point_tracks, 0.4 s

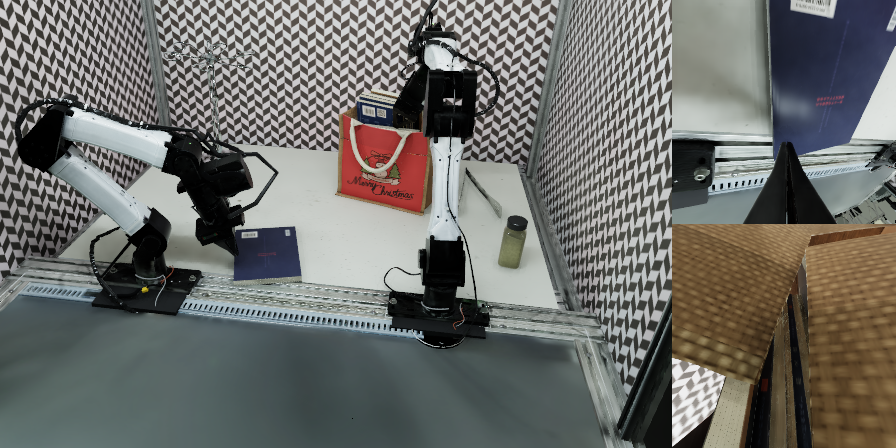R 168 -279 1425, -33 47 82, -38 73 -57, 63. L -221 57 1207, 27 75 60, 95 -32 -3, 0. Camera 733, 1 -85 -52
0: (422.9, 83.3, 1.326)
1: (406.6, 105.3, 1.448)
2: (396.5, 125.2, 1.401)
10: (212.0, 207.9, 1.135)
11: (238.7, 248.8, 1.207)
12: (230.1, 251.7, 1.207)

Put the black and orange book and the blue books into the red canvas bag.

0: (422.7, 86.0, 1.333)
1: (404.4, 113.4, 1.443)
2: (398.9, 124.7, 1.414)
10: (212.1, 207.8, 1.135)
11: (238.7, 248.7, 1.207)
12: (230.0, 251.7, 1.208)
